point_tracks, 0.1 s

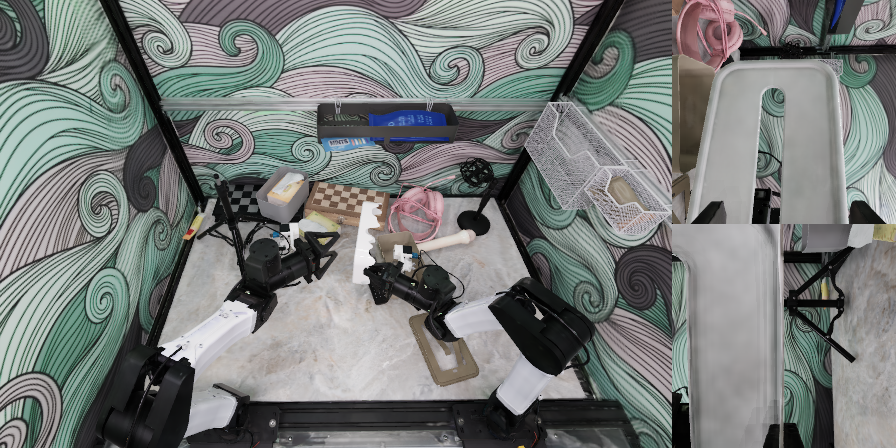R 73 110 829, -85 -40 34, 0 65 76, 2. L -7 53 768, 81 -39 45, 9 -67 -74, 67. Camera 878, 0 -65 -76
0: (407.8, 288.9, 0.788)
1: (364.6, 264.7, 0.820)
2: (364.0, 269.4, 0.837)
10: (289.1, 268.9, 0.714)
11: (334.6, 234.4, 0.736)
12: (331.7, 256.9, 0.800)

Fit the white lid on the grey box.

0: (407.8, 288.9, 0.788)
1: (364.6, 264.9, 0.821)
2: (364.1, 269.2, 0.836)
10: (288.1, 271.0, 0.705)
11: (332.2, 232.8, 0.719)
12: (332.4, 255.8, 0.785)
